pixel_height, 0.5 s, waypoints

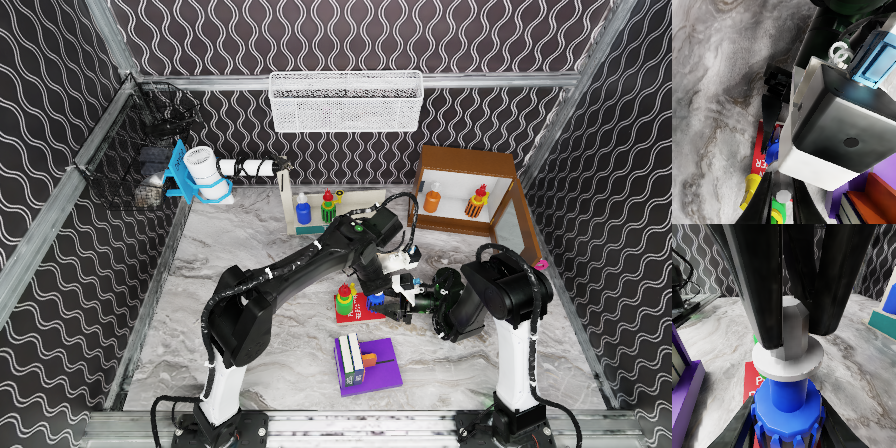R 97 830 412, -99 10 12, 12 -1 99, 44. L 97 751 411, 31 95 9, 28 0 -96, 16. Camera 888, -1 78 62, 100 1 0

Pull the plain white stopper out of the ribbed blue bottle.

R376301054498500500489 L379279163500499501484
